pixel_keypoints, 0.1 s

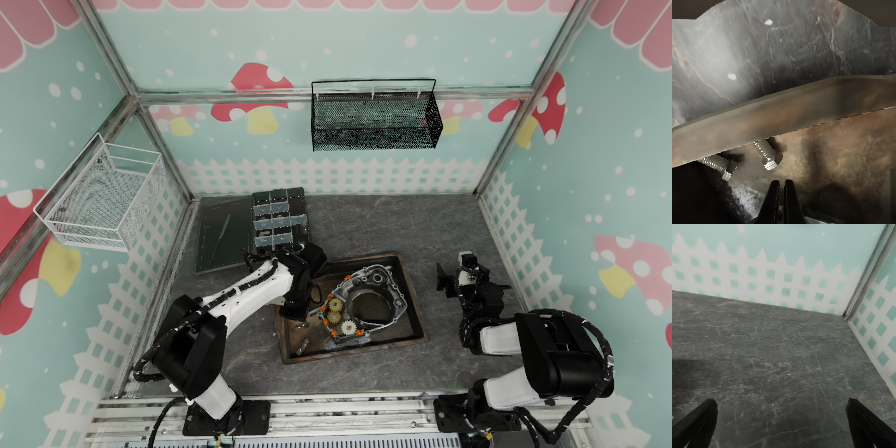R 356 123 894, -2 -64 77, 99 -12 -8, 92. L -102 241 834, -1 61 79, 19 -78 60, 0. Camera 886, 1 -62 -79

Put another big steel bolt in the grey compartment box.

R633612500 L461604506464627505463637505
